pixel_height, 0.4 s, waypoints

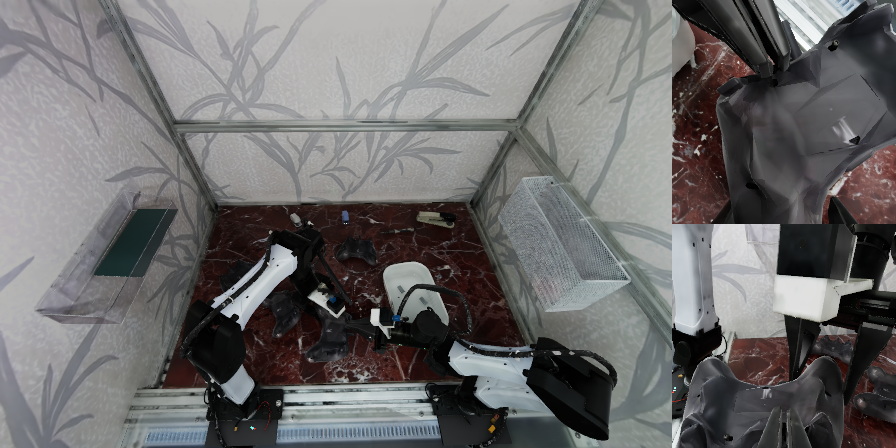R 41 710 231, -99 -1 15, 15 -3 99, 2. L -29 736 280, 41 85 -34, -66 2 -75, 52. Camera 912, 0 79 62, 100 0 0

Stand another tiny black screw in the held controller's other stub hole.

R350324204500501500498 L324310176500500500459
